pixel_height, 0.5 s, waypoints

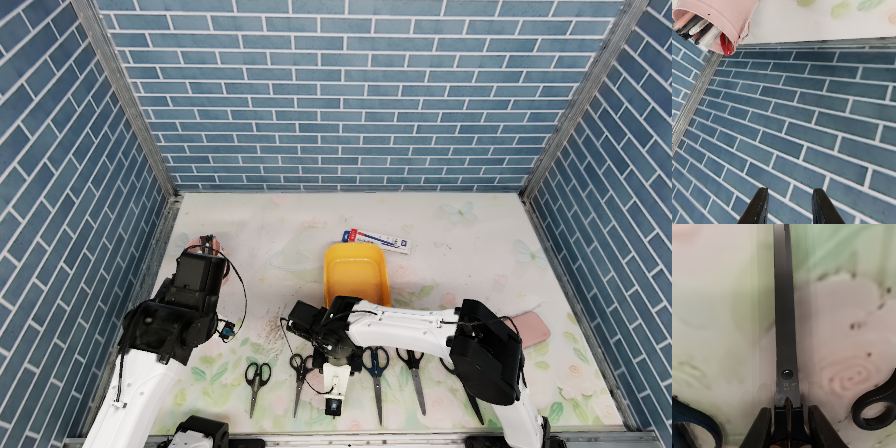R 17 856 290, 0 100 0, -100 0 8, 21. L -308 623 333, -62 59 52, -40 33 -86, 26. Camera 887, 1 77 64, 100 -2 0

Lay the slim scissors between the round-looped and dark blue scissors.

R340370017500498498497 L162300264500500500499
